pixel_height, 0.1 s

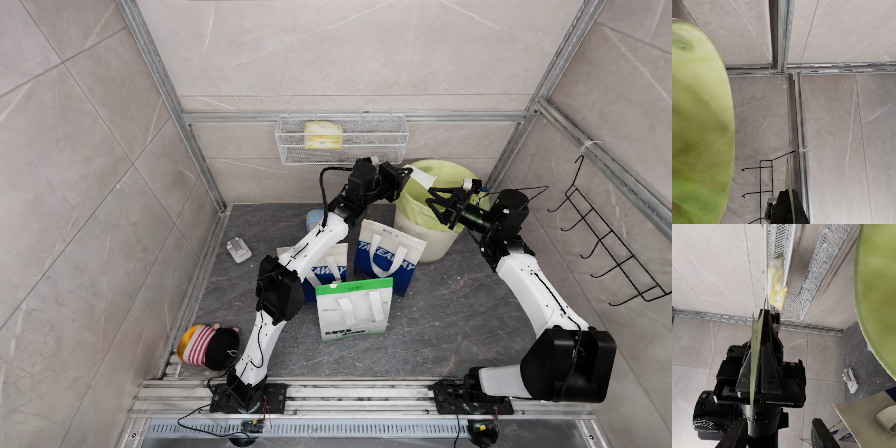R 257 513 536, -75 1 67, 10 99 9, 39. L 205 494 620, 82 -4 57, -4 -100 -2, 0. Camera 887, 0 76 65, 100 1 0

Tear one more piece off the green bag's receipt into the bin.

R428186390499508510502 L408172392500500500499
